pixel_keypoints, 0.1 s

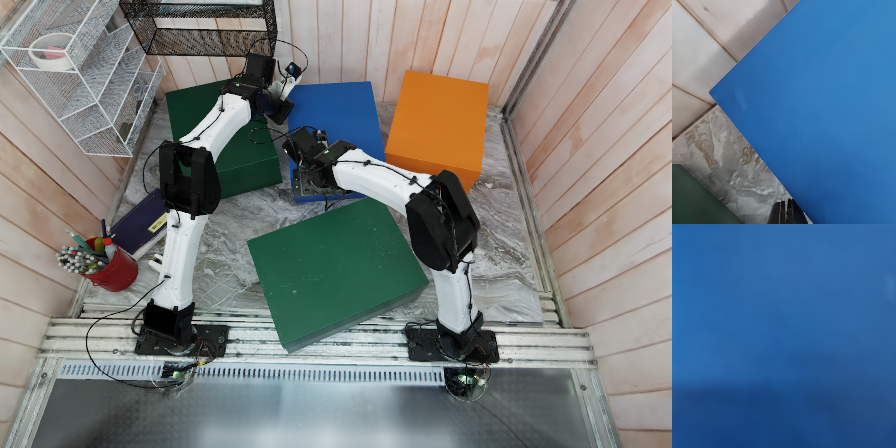R -34 -100 928, -5 0 100, 100 -8 5, 91. L -150 -335 1042, 23 -22 95, 77 64 -4, 0. Camera 860, 0 -49 -87

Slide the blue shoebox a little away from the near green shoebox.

R487426509468431511511430505 L435318517455324512451316512
